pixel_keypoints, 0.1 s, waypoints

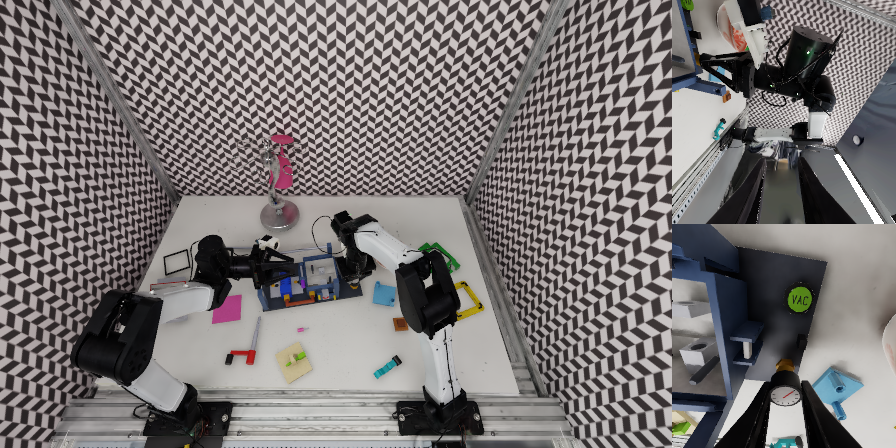R 56 166 930, 0 63 78, 95 -23 19, 32. L -117 108 774, 100 -1 -1, -1 -82 -58, 32. Camera 880, -1 -63 -77

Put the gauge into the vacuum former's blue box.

R520549501511579509525583491 L407564499453550497455576503
